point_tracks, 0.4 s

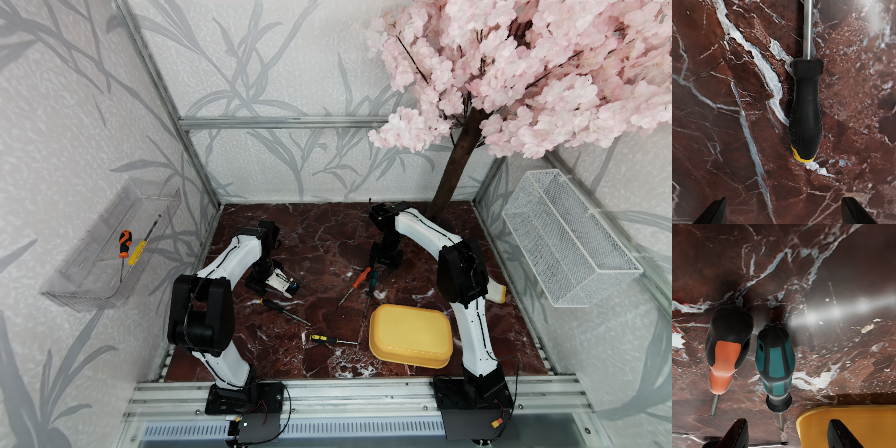R 148 160 926, -16 80 58, 95 29 -14, 45. L -218 200 874, -7 66 74, -44 65 -62, 62. Camera 886, 0 -64 -77
0: (389.8, 244.4, 0.857)
1: (370.7, 268.4, 0.931)
2: (389.3, 274.4, 0.922)
10: (262.5, 266.1, 0.785)
11: (259.6, 297.4, 0.849)
12: (275.0, 277.0, 0.900)

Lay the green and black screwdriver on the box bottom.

0: (389.8, 244.4, 0.857)
1: (370.8, 268.4, 0.931)
2: (389.2, 274.3, 0.922)
10: (262.7, 270.4, 0.786)
11: (260.3, 303.9, 0.841)
12: (276.2, 284.2, 0.895)
